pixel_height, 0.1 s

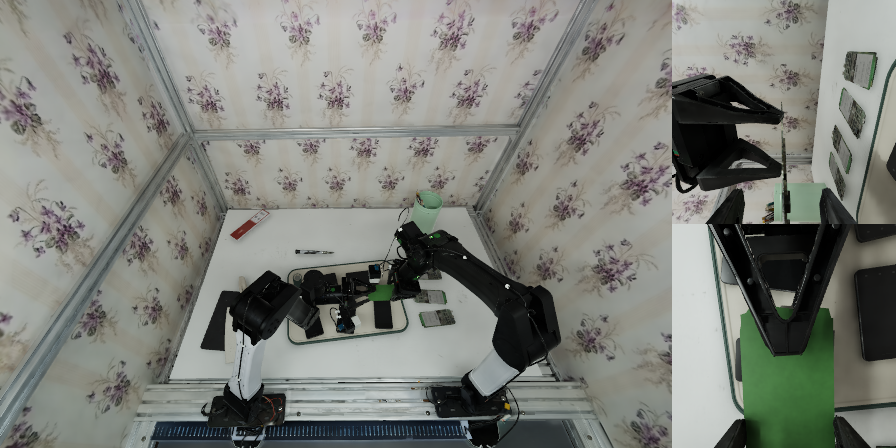R 163 757 403, -36 93 -3, -4 2 100, 50. L 98 769 400, 100 1 4, -1 100 0, 45. Camera 899, -1 75 67, 100 1 0

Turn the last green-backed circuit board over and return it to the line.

R392290142500500500495 L371293129499500501495
